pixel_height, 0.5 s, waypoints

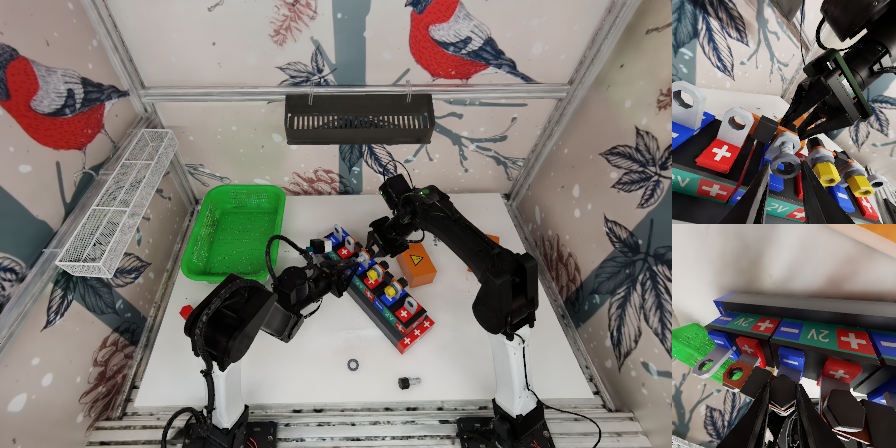R 97 738 519, -43 90 8, 53 33 -78, 24. L 41 747 484, 79 3 61, 54 -50 -68, 29. Camera 887, 0 77 64, 100 0 0

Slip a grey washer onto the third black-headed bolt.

R372252148499499502476 L352265138499500501471
